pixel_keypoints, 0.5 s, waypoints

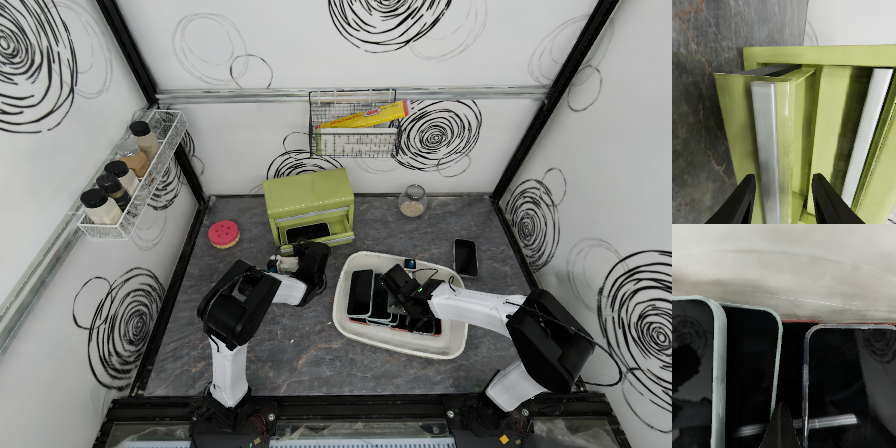R 196 225 917, 6 20 98, 99 11 -8, 0. L -104 71 992, -24 -45 86, -9 -87 -48, 39. Camera 887, 0 -64 -77

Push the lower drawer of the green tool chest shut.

R574618499565614499572615499 L473565506467523509469544503
